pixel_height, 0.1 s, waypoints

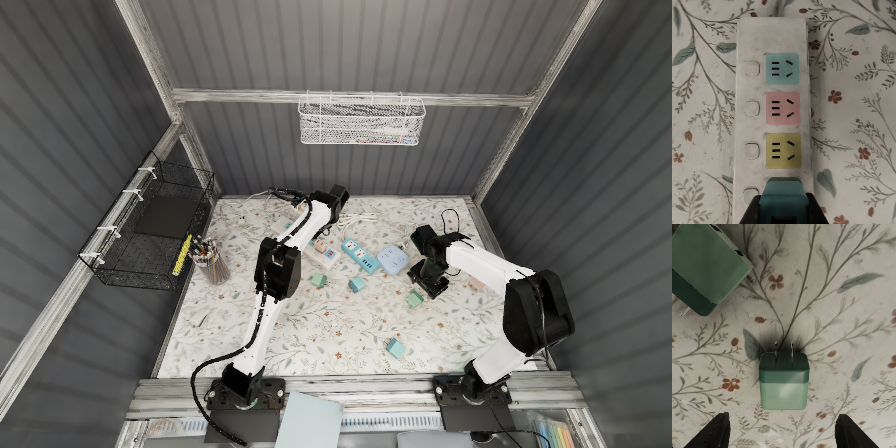R 287 808 391, 0 100 0, 60 0 -80, 63. L -87 779 607, -42 83 36, 63 -2 78, 26. Camera 887, 1 78 63, 100 -1 0

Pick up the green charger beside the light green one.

R422289076498501500501 L308231100498497505474
